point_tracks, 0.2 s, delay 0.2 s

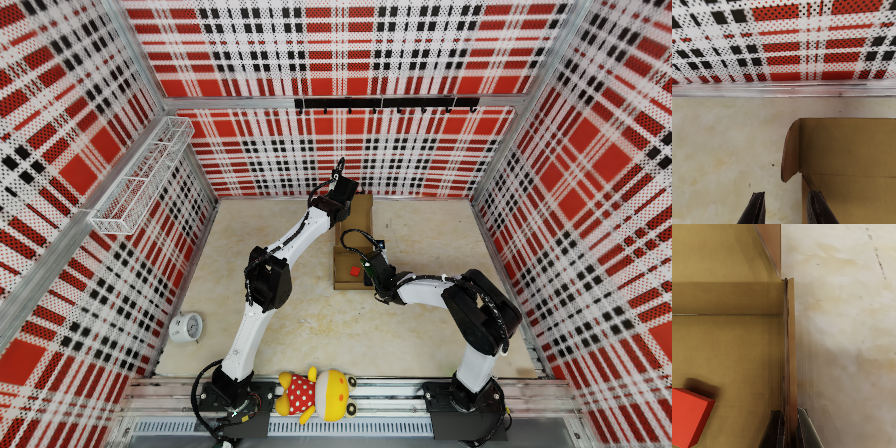R 142 159 959, 1 -10 99, 100 -1 -1, 5. L -11 -79 971, -10 -23 97, 99 2 10, 23. Camera 882, -1 -63 -77
0: (381.8, 279.5, 0.840)
1: (372.8, 269.2, 0.959)
2: (380.0, 269.1, 0.959)
10: (336.3, 207.6, 0.854)
11: (339.0, 202.0, 0.973)
12: (326.9, 201.6, 0.968)

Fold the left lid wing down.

0: (382.0, 279.4, 0.840)
1: (373.5, 269.1, 0.959)
2: (379.6, 269.1, 0.959)
10: (340.7, 219.2, 0.840)
11: (347.2, 213.8, 0.959)
12: (330.2, 213.5, 0.956)
